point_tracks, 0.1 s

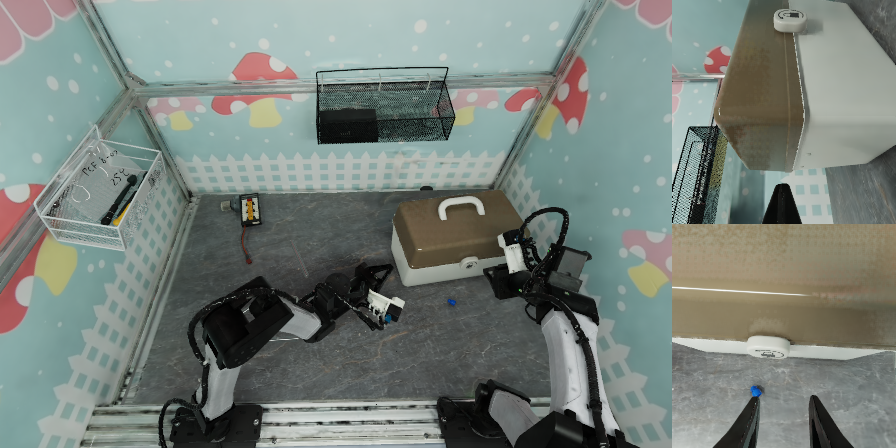R 386 114 788, -15 -15 98, 98 -14 13, 30. L 135 116 842, 79 -45 40, -3 64 77, 0. Camera 884, -1 -62 -78
0: (530.7, 287.3, 0.670)
1: (484.9, 272.4, 0.785)
2: (503.8, 269.1, 0.791)
10: (352.3, 293.3, 0.793)
11: (387.4, 270.4, 0.850)
12: (388.6, 266.3, 0.834)

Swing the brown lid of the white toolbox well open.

0: (548.4, 275.0, 0.646)
1: (498.2, 262.4, 0.760)
2: (517.4, 258.7, 0.766)
10: (352.6, 293.6, 0.793)
11: (387.8, 270.5, 0.848)
12: (388.9, 266.4, 0.833)
